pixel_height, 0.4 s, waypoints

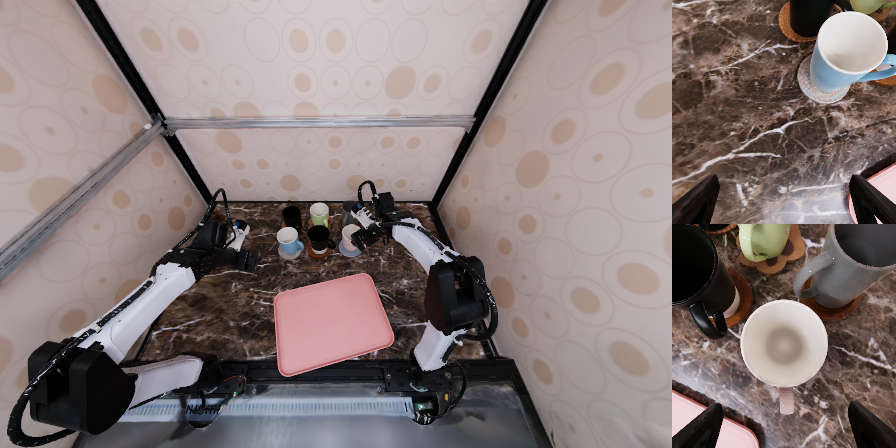R 105 655 490, -33 85 42, 77 -1 63, 95. L -305 637 391, 14 81 56, 97 0 -24, 95. Camera 798, 0 77 64, 100 0 0

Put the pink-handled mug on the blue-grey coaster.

R378244151502529501501 L247255161500501500501
